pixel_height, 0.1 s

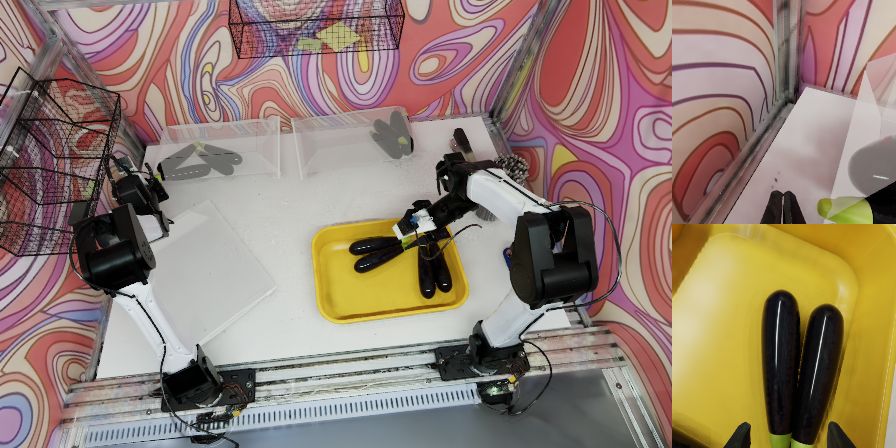R 146 765 405, -64 75 -14, -43 -19 88, 43. L -564 796 610, -48 31 82, 87 0 50, 0. Camera 865, -2 86 50, 100 3 0

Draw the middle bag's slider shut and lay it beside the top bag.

R405238100500500500501 L144183059493497497500
